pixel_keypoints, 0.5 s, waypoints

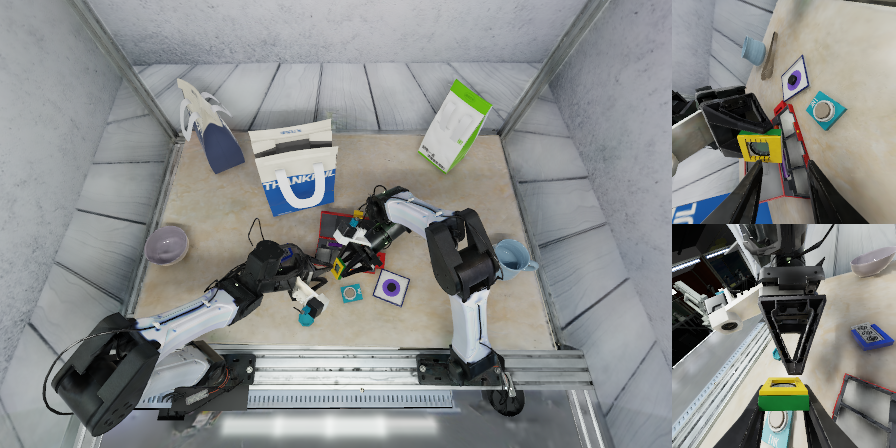R 15 111 776, -77 64 2, -44 -55 71, 36. L -29 127 776, 84 0 54, -31 82 48, 43. Camera 850, 0 -43 -90

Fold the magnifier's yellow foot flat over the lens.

R542521500508569517504562484 L446573473486584481494549472
